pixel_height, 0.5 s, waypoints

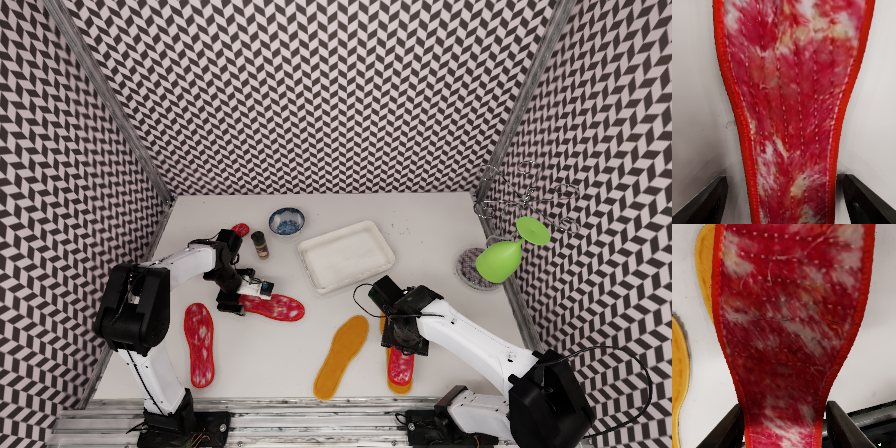R 155 822 288, 10 99 10, 97 -7 -25, 57. L -275 882 437, 19 98 -2, -16 1 -99, 83. Camera 896, -1 78 63, 100 2 0

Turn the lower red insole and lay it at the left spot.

R403338084506497504484 L245302008499500502501
